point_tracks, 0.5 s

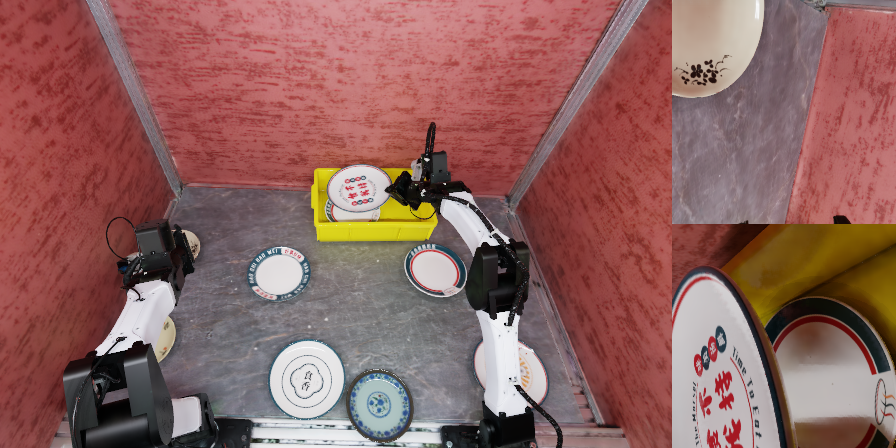R 159 -97 1031, -54 -9 84, 67 56 49, 7. L -381 48 858, -25 -26 93, -18 -93 -31, 32. Camera 883, 4 -63 -78
0: (420.3, 191.3, 0.930)
1: (387.4, 188.0, 1.025)
2: (392.8, 193.5, 1.038)
10: (170.4, 261.3, 0.746)
11: (176.4, 233.9, 0.850)
12: (183.2, 253.3, 0.866)

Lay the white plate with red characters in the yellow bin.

0: (419.1, 191.3, 0.937)
1: (386.8, 187.6, 1.032)
2: (390.7, 191.8, 1.042)
10: (174.3, 275.8, 0.809)
11: (171.5, 253.8, 0.911)
12: (179.2, 271.0, 0.925)
